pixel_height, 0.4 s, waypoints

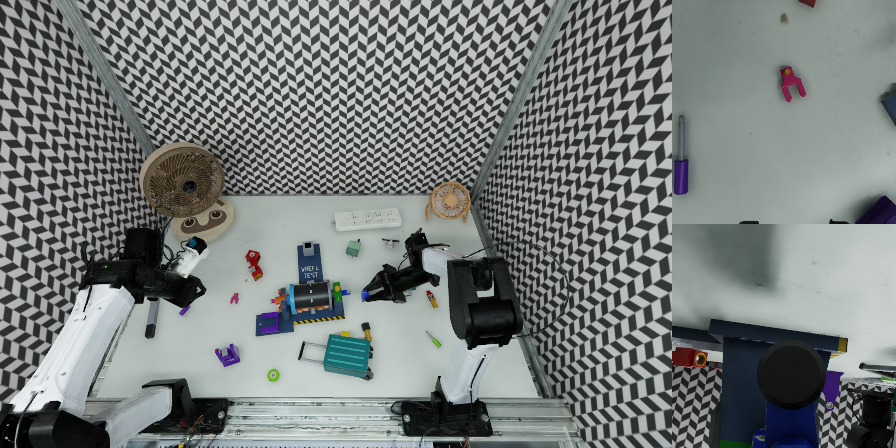R 85 798 404, -81 59 -6, 19 16 -97, 23. L -348 686 362, 17 91 38, 91 1 -42, 26. Camera 871, -1 77 64, 100 1 0

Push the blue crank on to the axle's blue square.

R362290077490508502486 L196289185500500499499
